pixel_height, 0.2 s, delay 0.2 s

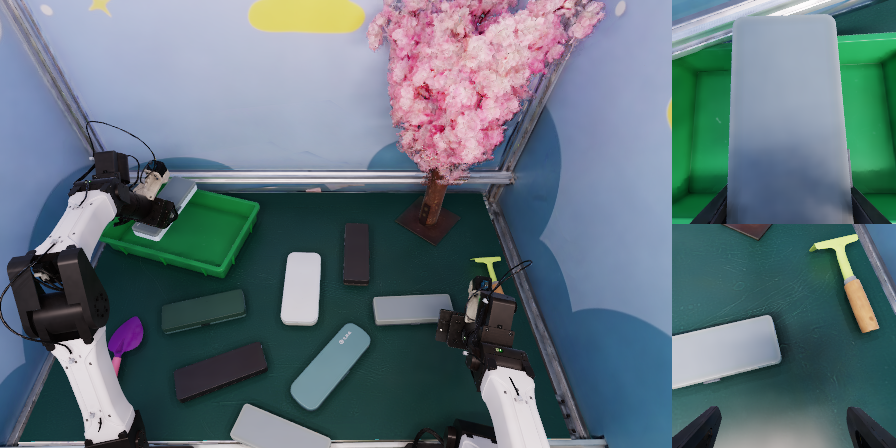R 298 791 388, 13 75 65, 98 0 -19, 92. L -426 742 659, 13 82 56, 96 5 -29, 68. Camera 891, 1 76 65, 100 -2 0

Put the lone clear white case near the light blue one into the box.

R466323100500500500500 L164217121497500495489
